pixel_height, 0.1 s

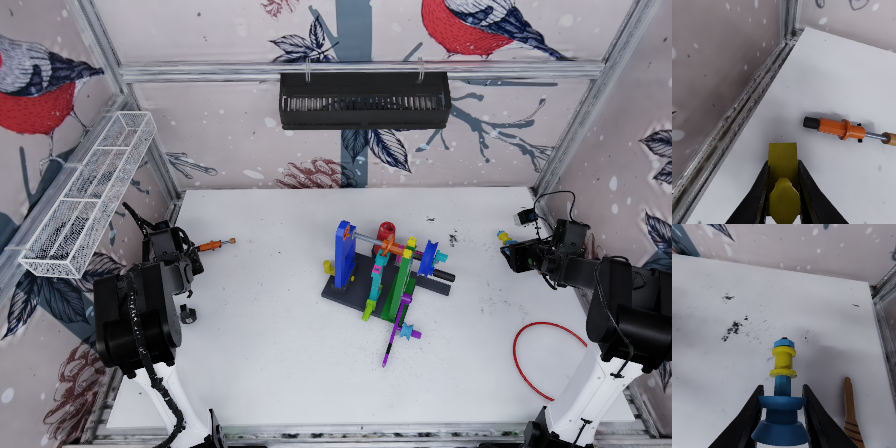R 454 811 604, -19 64 74, 97 1 24, 40. L -405 827 575, -31 70 65, 90 0 44, 26. Camera 876, 0 76 65, 100 0 0

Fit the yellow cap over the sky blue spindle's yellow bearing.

R511249065500500500495 L180260062501500500495
